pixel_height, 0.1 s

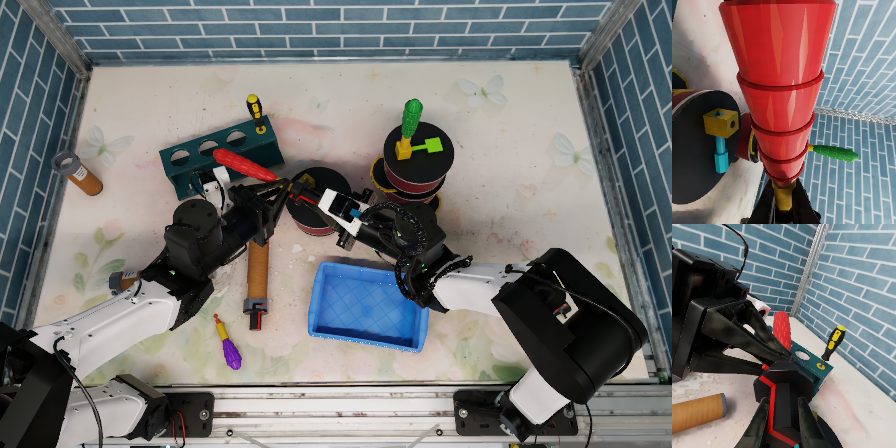R -43 680 317, -87 4 49, 46 -29 84, 20. L -93 680 338, 62 23 75, 7 -97 23, 14. Camera 845, -1 93 37, 100 1 0

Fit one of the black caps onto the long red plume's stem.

R314199165500500500488 L284188165500500500540
